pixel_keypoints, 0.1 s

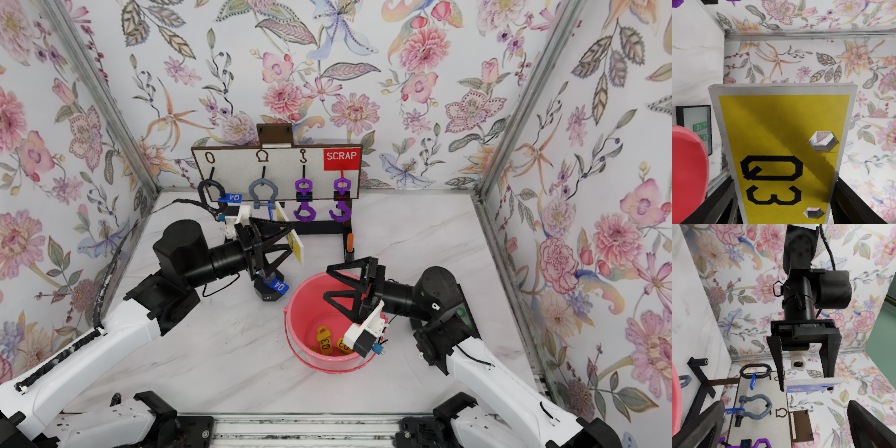R -6 112 642, -98 -20 5, 10 -66 -74, 87. L -93 27 666, 88 -31 35, 7 -65 -75, 66. Camera 880, 1 -64 -77

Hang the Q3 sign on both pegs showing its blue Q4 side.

R560611500494613503499565496 L391570501456544509456564462
